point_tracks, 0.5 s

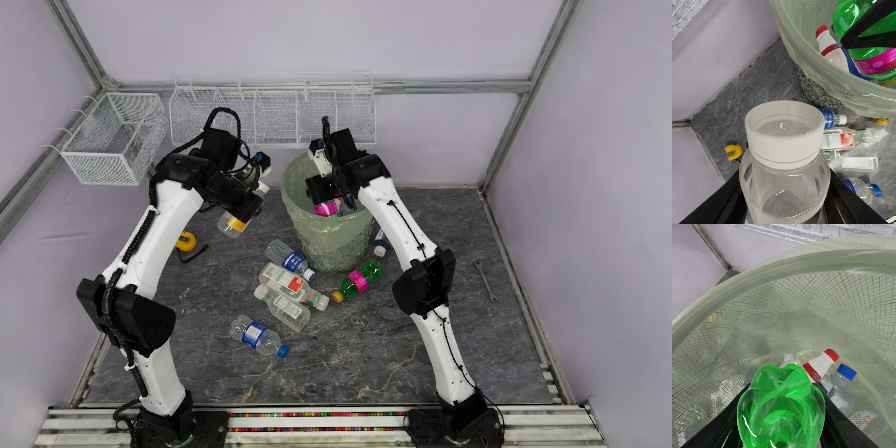R -45 -89 899, -46 8 89, 83 -34 45, 60. L -210 -46 819, 15 16 97, 78 58 -22, 55. Camera 885, 0 -62 -78
0: (340.2, 181.7, 0.793)
1: (305.6, 194.9, 0.881)
2: (331.6, 186.0, 0.917)
10: (224.9, 191.8, 0.702)
11: (259.9, 213.6, 0.811)
12: (237.2, 195.9, 0.827)

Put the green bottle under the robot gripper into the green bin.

0: (334.3, 192.0, 0.827)
1: (302.8, 206.5, 0.915)
2: (326.9, 197.4, 0.951)
10: (224.9, 191.8, 0.702)
11: (259.1, 213.0, 0.812)
12: (237.9, 196.5, 0.827)
